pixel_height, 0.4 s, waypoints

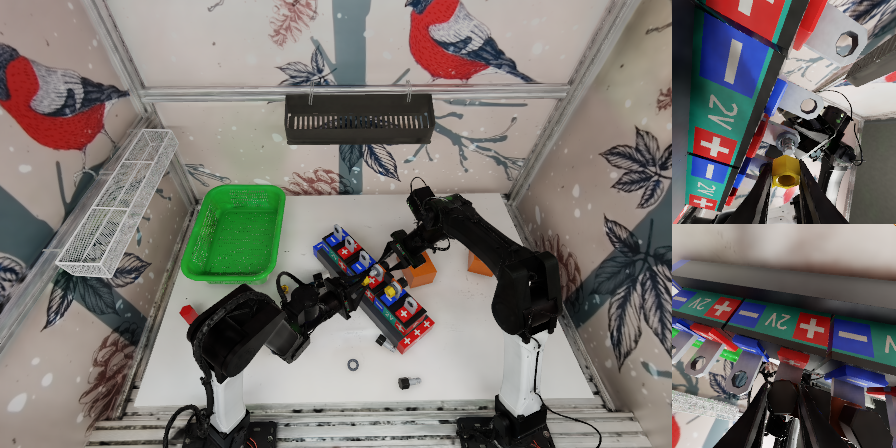R 129 747 480, -63 76 -13, 53 31 -79, 26. L 67 751 435, 79 3 61, -23 -91 35, 24. Camera 887, 0 77 64, 100 0 0

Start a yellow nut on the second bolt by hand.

R385266140500499501474 L364279139501500500476
